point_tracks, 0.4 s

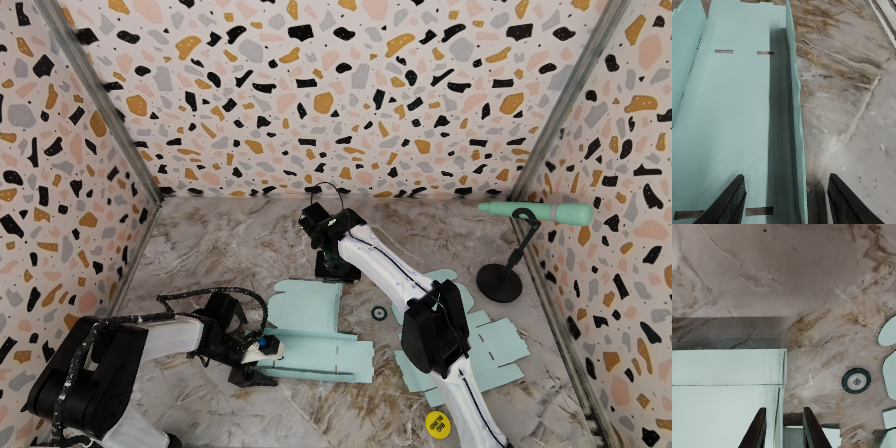R 10 135 876, 5 51 86, 100 4 -9, 25. L -142 334 821, 77 51 39, -11 70 -71, 55. Camera 859, -1 -65 -76
0: (337.7, 258.3, 0.773)
1: (331.0, 278.6, 0.878)
2: (349.3, 279.6, 0.874)
10: (228.0, 350.0, 0.775)
11: (270.5, 386.1, 0.795)
12: (278.0, 353.7, 0.848)

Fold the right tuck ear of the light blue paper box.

0: (338.2, 257.3, 0.765)
1: (331.1, 276.5, 0.872)
2: (350.1, 277.6, 0.868)
10: (228.0, 348.1, 0.784)
11: (268.3, 383.6, 0.812)
12: (275.3, 351.2, 0.864)
